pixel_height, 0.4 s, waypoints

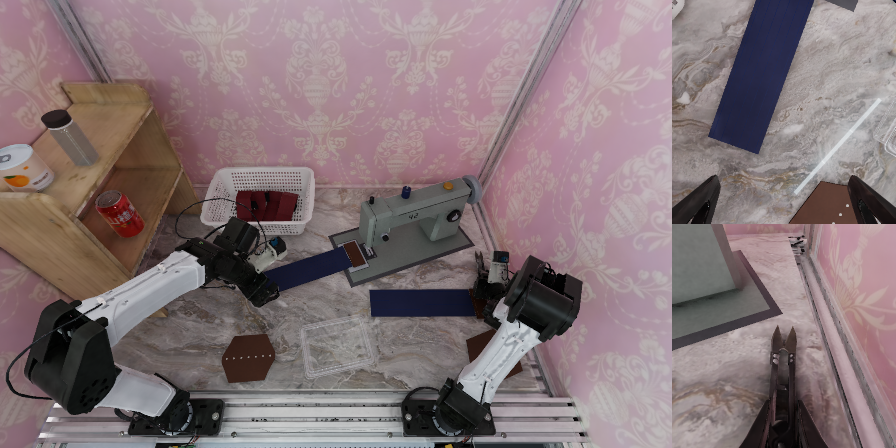R 449 854 505, 7 47 88, 100 1 -9, 20. L -185 735 409, 31 91 26, 66 -1 -75, 95. Camera 867, 0 77 63, 100 0 0

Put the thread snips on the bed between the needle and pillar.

R481269049498497501495 L264283131500500500501
